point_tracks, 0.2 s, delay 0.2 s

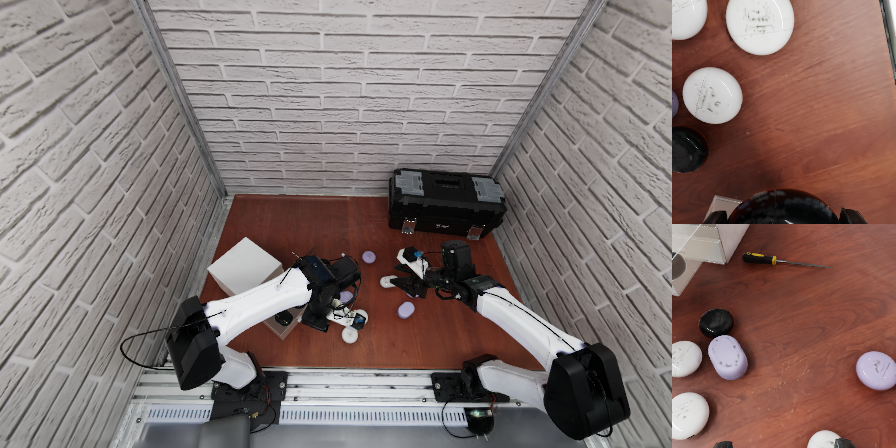R 182 152 807, -79 4 61, 41 -70 59, 43. L -37 259 750, 1 61 79, -38 73 -56, 50. Camera 877, 2 -63 -78
0: (437.8, 278.0, 0.734)
1: (393.8, 283.6, 0.788)
2: (399.7, 266.5, 0.825)
10: (320.6, 300.2, 0.655)
11: (317.5, 328.8, 0.730)
12: (327.8, 305.6, 0.770)

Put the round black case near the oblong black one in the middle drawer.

0: (437.7, 278.1, 0.734)
1: (393.7, 283.7, 0.788)
2: (399.7, 266.6, 0.825)
10: (296.6, 282.1, 0.658)
11: (300.2, 302.4, 0.751)
12: (305.5, 294.4, 0.763)
